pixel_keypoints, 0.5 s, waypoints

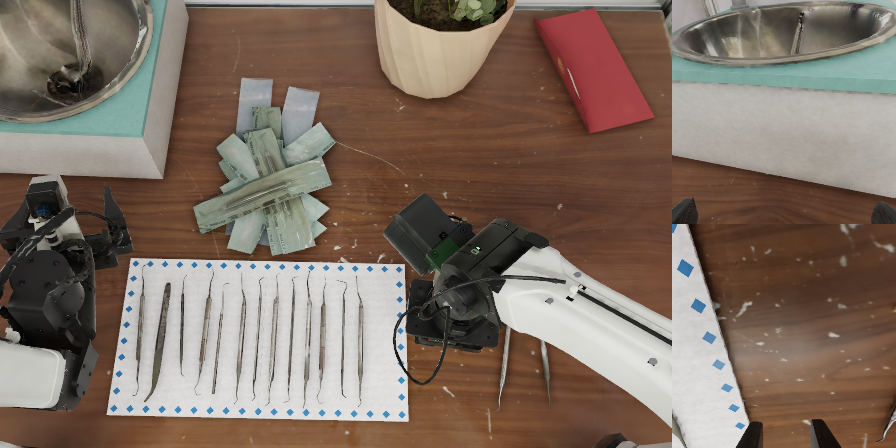R 131 134 805, -2 40 92, 99 15 -5, 27. L -340 -28 828, -23 -79 56, 97 -15 18, 92. Camera 850, 1 -40 -92

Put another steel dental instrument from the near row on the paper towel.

R703624500651659501696673499 L235585500
